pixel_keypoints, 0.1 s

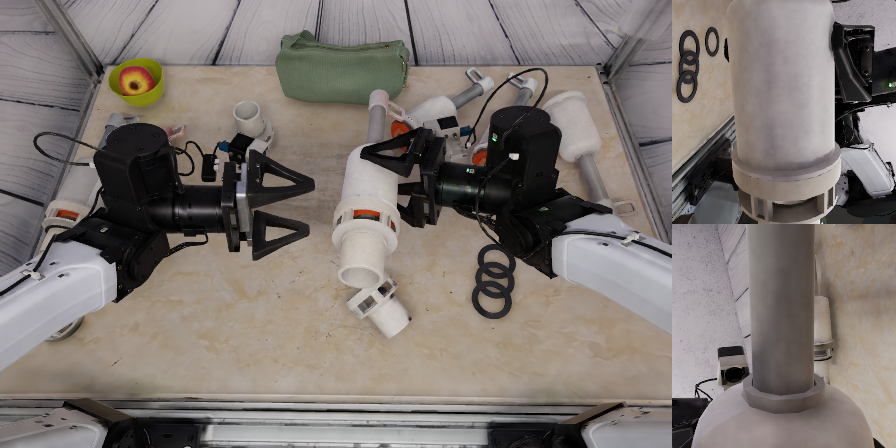R 54 -67 580, -90 -18 40, 22 61 76, 70. L -44 -18 528, 99 0 14, 11 -57 -82, 85. Camera 695, -1 -47 -88

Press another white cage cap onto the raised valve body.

R630443501536392509543449490 L364488491468453477463533485
